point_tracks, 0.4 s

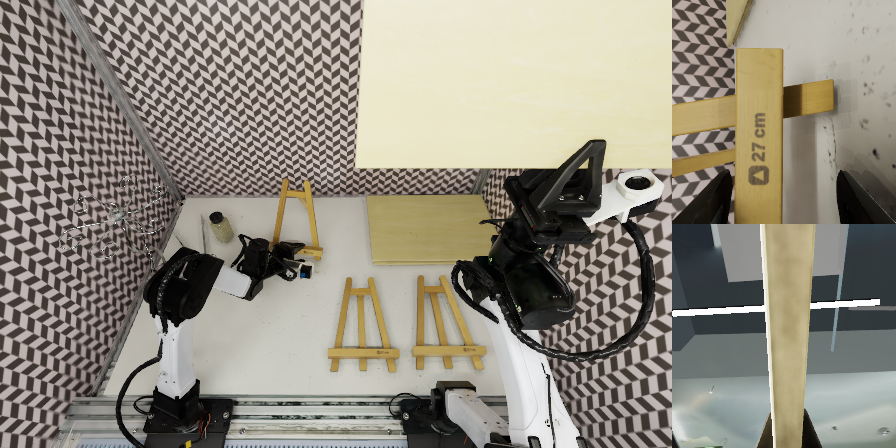R 249 -74 304, -1 -67 -74, 0 -74 67, 9. L -114 96 1006, 65 -25 71, -6 92 39, 55. Camera 881, -1 -63 -78
0: (531.3, 228.7, 0.394)
1: (596.0, 157.6, 0.295)
2: (580.3, 140.8, 0.314)
10: (271.6, 266.3, 0.920)
11: (300.8, 263.4, 1.020)
12: (301.3, 243.1, 0.991)

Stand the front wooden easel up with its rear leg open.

0: (531.1, 228.6, 0.394)
1: (593.1, 154.9, 0.298)
2: (582.1, 143.2, 0.311)
10: (271.0, 265.6, 0.916)
11: (300.2, 262.0, 1.017)
12: (300.4, 241.7, 0.987)
